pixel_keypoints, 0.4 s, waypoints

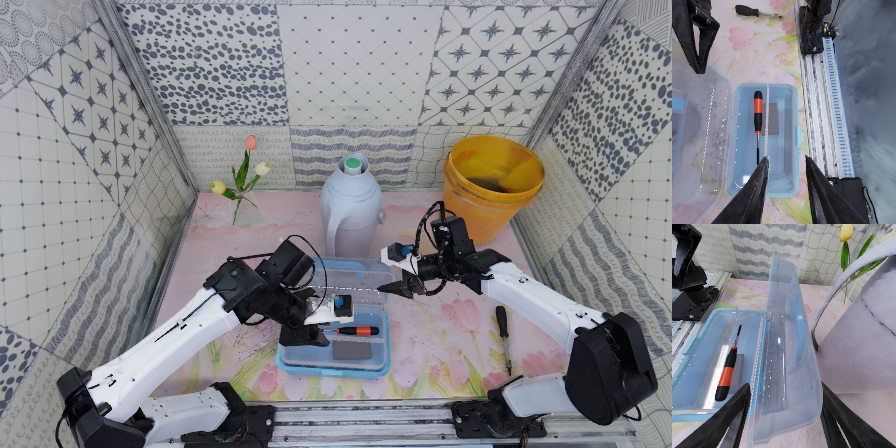R 112 121 796, -86 22 46, 6 -85 52, 61. L -26 221 677, 55 57 61, -5 76 -65, 34. Camera 885, 0 -63 -77

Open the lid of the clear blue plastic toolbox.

R594551543549591520546555532 L457626556494672559495641545
